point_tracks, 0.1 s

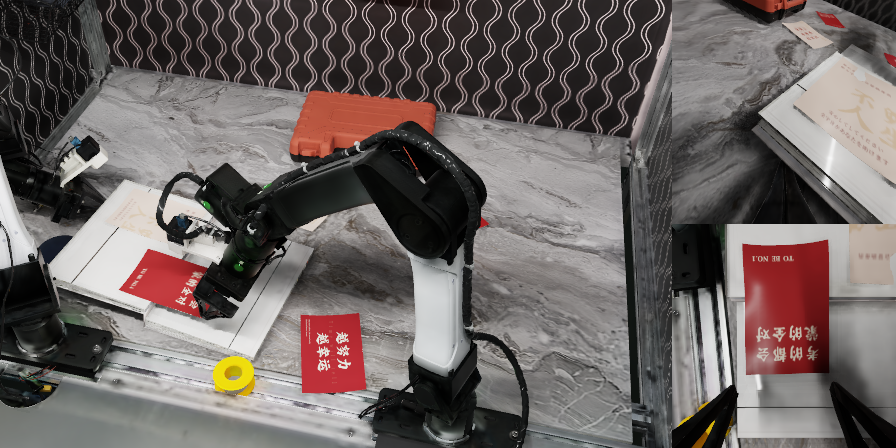R -175 101 1148, -43 53 73, 34 -65 68, 93. L -409 -27 1343, 81 31 50, 30 51 -81, 0. Camera 938, 0 -72 -70
0: (248.5, 250.6, 1.061)
1: (204.0, 317.4, 1.110)
2: (236.9, 264.7, 1.186)
10: (38.7, 186.3, 1.284)
11: (106.9, 211.4, 1.335)
12: (106.3, 205.8, 1.351)

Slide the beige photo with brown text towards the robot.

0: (257.9, 253.9, 1.060)
1: (206.4, 316.7, 1.108)
2: (239.9, 263.7, 1.185)
10: (38.6, 186.1, 1.283)
11: (106.8, 211.2, 1.335)
12: (106.2, 205.6, 1.351)
